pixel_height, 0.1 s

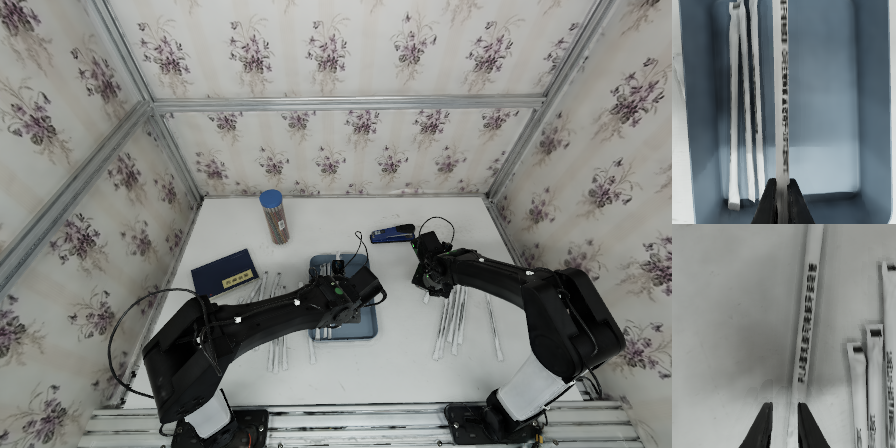R 276 758 405, 16 93 32, 88 1 -47, 16. L 5 708 309, 2 91 40, 100 -2 0, 6. Camera 789, 0 76 65, 100 0 0

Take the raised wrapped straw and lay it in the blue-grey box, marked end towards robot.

R434282035504509495501 L336308076501496504498
